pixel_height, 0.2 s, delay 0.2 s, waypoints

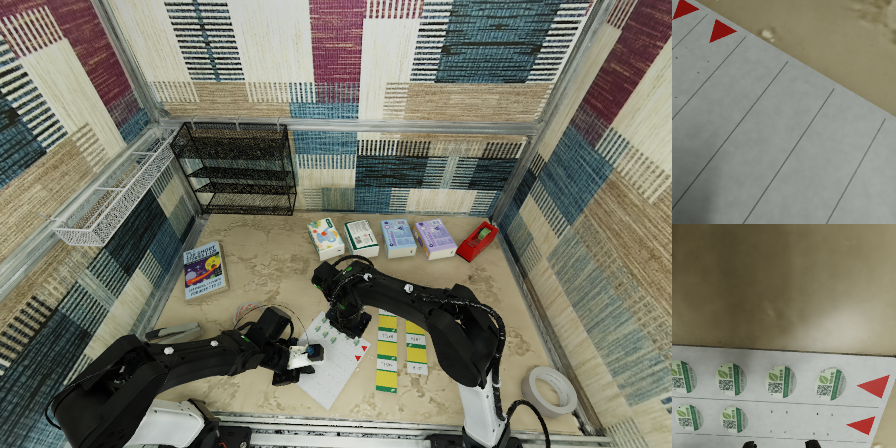R 24 782 349, -2 100 -2, 84 0 -54, 23. L -75 818 263, 66 75 -2, -3 1 -100, 0. Camera 834, -1 72 69, 100 1 0

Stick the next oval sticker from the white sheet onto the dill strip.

R334334042501505498501 L308372010498499503500
